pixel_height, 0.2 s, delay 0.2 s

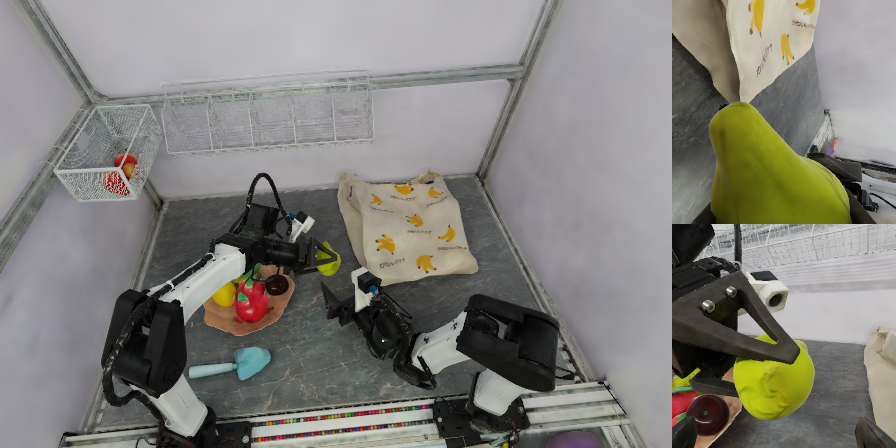R -8 697 398, -52 -5 85, 84 14 52, 90. L -46 694 446, 87 48 9, 48 -85 -19, 57. Camera 873, -2 78 63, 100 3 0

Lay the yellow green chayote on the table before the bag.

R340279180502501501499 L327262181500503497494
